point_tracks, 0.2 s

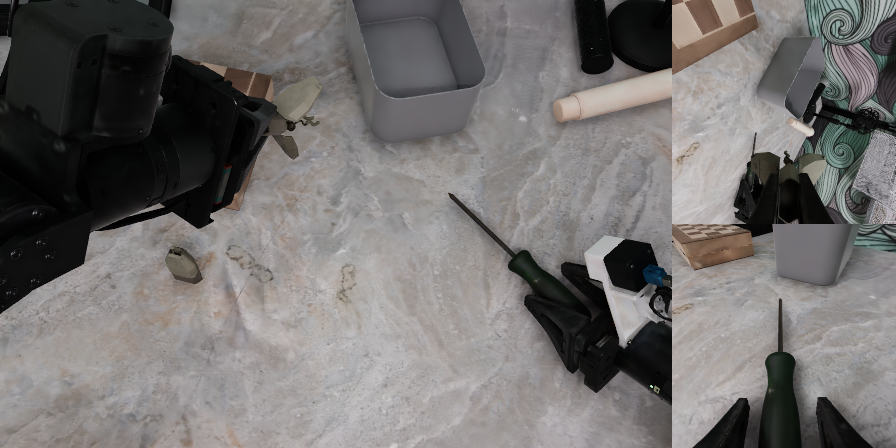R 216 64 655, -60 -47 65, 77 -55 31, 49. L -61 -80 510, 47 -32 82, 33 -80 -51, 14. Camera 630, 2 -44 -90
0: (666.7, 363.0, 0.577)
1: (531.0, 309.8, 0.644)
2: (578.0, 269.1, 0.665)
10: (147.0, 158.1, 0.412)
11: (263.4, 100.7, 0.501)
12: (251.5, 139.3, 0.518)

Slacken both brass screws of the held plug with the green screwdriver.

0: (665.0, 364.1, 0.579)
1: (529.7, 312.4, 0.647)
2: (576.6, 271.1, 0.669)
10: (146.8, 158.2, 0.412)
11: (260.8, 108.8, 0.505)
12: (253.8, 131.6, 0.515)
